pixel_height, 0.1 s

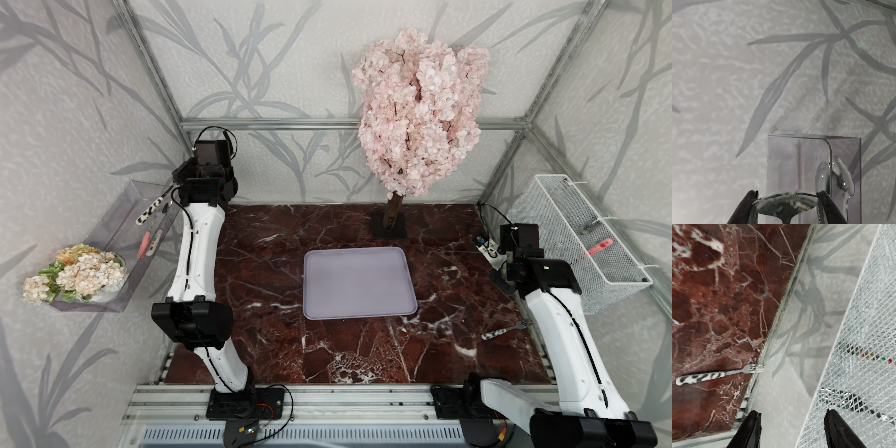R 456 631 361, 50 75 43, 66 -65 37, 38. L -397 468 541, -82 30 48, 34 94 0, 37. Camera 890, 0 77 64, 100 1 0

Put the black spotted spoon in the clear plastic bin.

R507278232486484498501 L156176457512488503463
